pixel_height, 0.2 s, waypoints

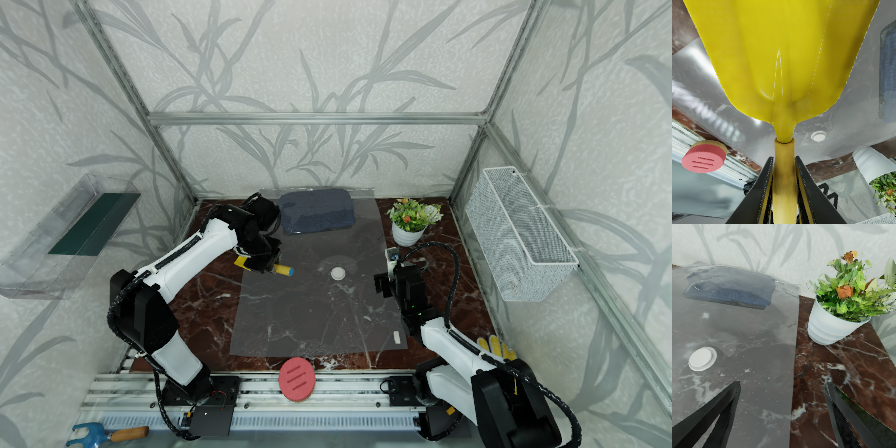R 166 757 444, -11 45 89, 97 -13 19, 86. L -188 708 422, 19 98 6, 40 -14 91, 22. Camera 883, -1 77 64, 100 1 0

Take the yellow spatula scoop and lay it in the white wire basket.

R372259175510469489491 L285252207497527466478
